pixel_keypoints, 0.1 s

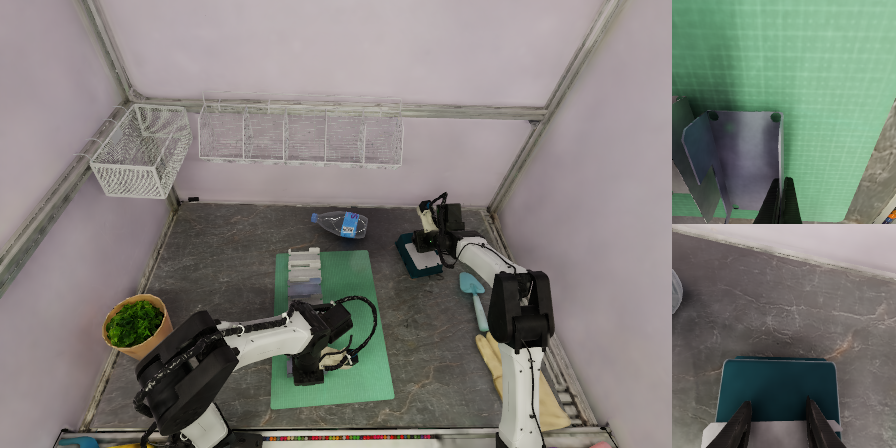R 267 46 1065, -22 0 98, 96 -17 22, 40. L -70 360 810, -8 67 73, 12 74 -67, 1. Camera 881, 6 -66 -75

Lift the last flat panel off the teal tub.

R606528491576529491595523493 L473690502472723506473714500
